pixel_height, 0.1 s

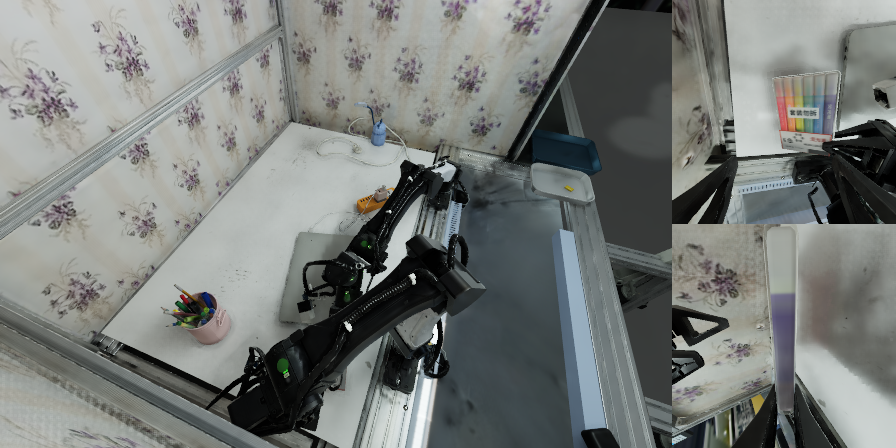R 5 700 210, -18 50 -85, 9 86 49, 17. L -52 640 129, -1 98 22, 23 -21 95, 94. Camera 770, 0 77 64, 100 0 0

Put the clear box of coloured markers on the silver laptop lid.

R339347076499499502485 L311379130500500500500
